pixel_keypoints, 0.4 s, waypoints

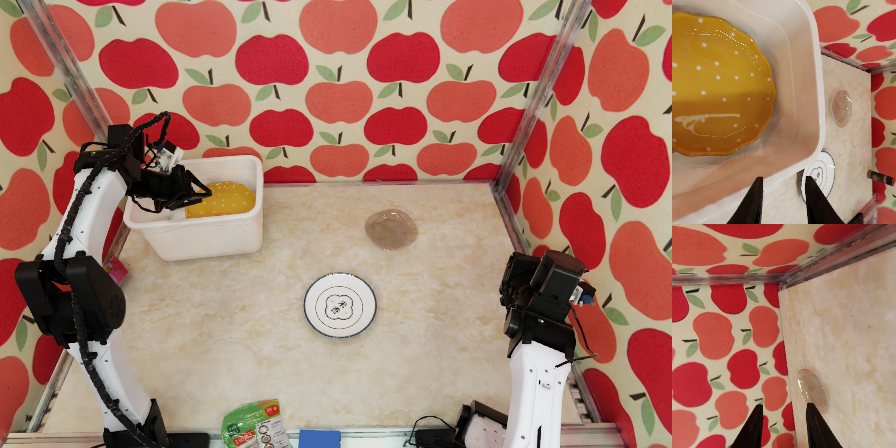R 361 79 763, 21 -36 91, -10 92 39, 32. L -308 -66 873, 55 12 83, 79 -40 -47, 32. Camera 858, -1 -64 -76

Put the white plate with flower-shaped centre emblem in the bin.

R693606500682539499675577501 L339481464397483460381502465
